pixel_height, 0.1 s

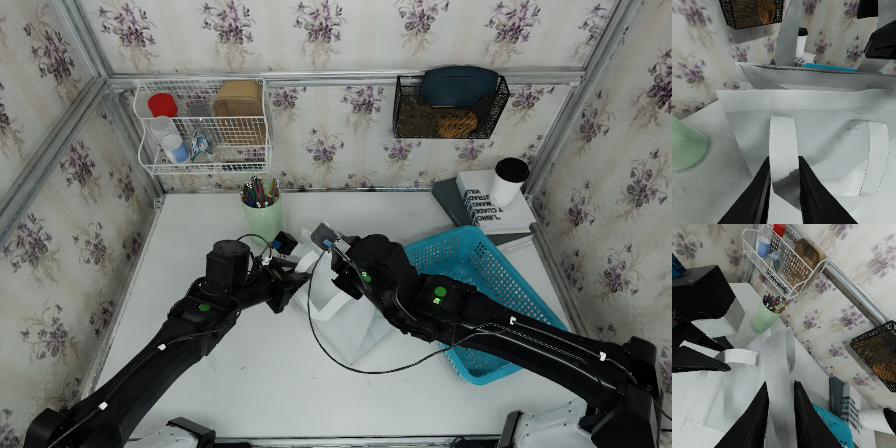R 11 576 440, -42 37 83, 64 -52 56, 22. L -74 672 447, 70 43 57, 64 -1 -77, 22. Camera 886, 0 76 65, 100 0 0

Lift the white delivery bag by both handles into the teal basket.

R343247309500500500487 L300273215500499500488
